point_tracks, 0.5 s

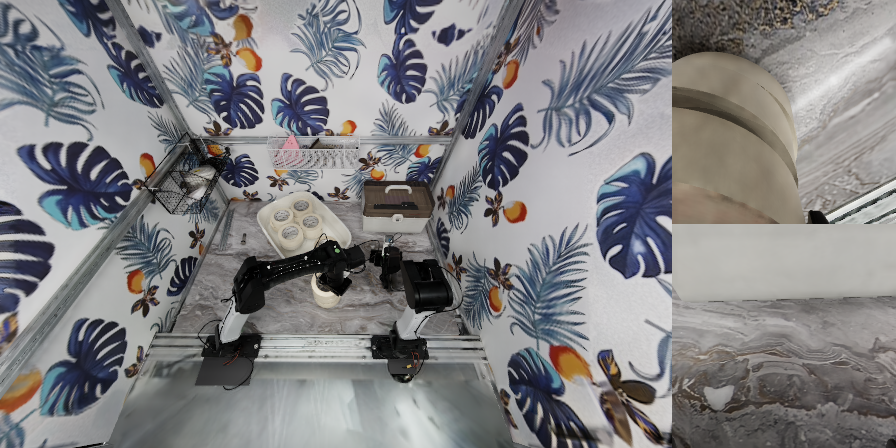R 224 124 996, 7 -38 92, 100 6 -5, 93. L -1 254 814, 2 68 73, 79 43 -43, 22. Camera 891, 0 -64 -77
0: (388.1, 265.0, 0.885)
1: (371.8, 249.9, 0.999)
2: (396.5, 251.6, 0.993)
10: (335.0, 274.9, 0.726)
11: (340.3, 294.1, 0.805)
12: (331.5, 287.8, 0.823)

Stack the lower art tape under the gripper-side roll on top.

0: (388.1, 265.0, 0.885)
1: (371.8, 249.8, 0.999)
2: (396.5, 251.5, 0.993)
10: (334.6, 275.3, 0.729)
11: (337.9, 292.0, 0.815)
12: (333.7, 289.1, 0.823)
